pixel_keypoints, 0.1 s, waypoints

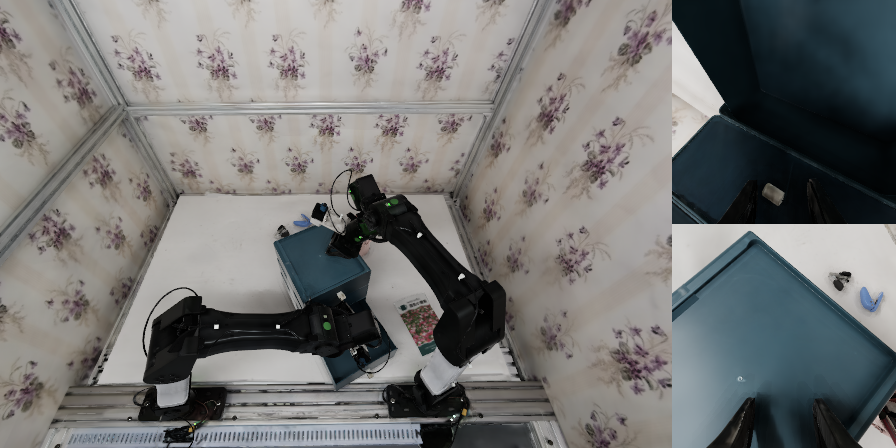R -8 56 782, -58 36 73, 32 -73 61, 40. L 9 237 786, 10 -2 100, -78 62 9, 32. Camera 866, 0 -65 -76

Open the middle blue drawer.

R527511504495551500503522508 L500656507498638506510623506
